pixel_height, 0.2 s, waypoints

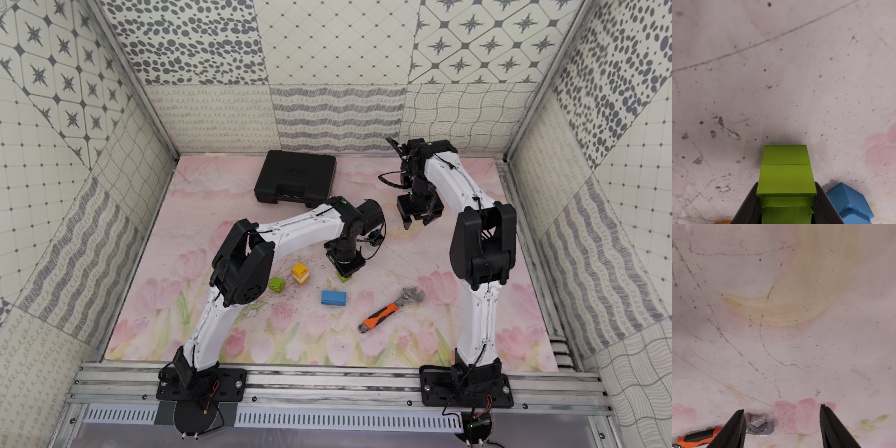R 196 791 546, 2 100 -4, 98 -1 19, 52. L 2 861 443, -1 100 -2, 53 -1 -85, 31. Camera 898, -2 82 57, 100 2 0

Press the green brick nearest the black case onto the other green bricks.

R416223107500500500501 L345270037500500500469
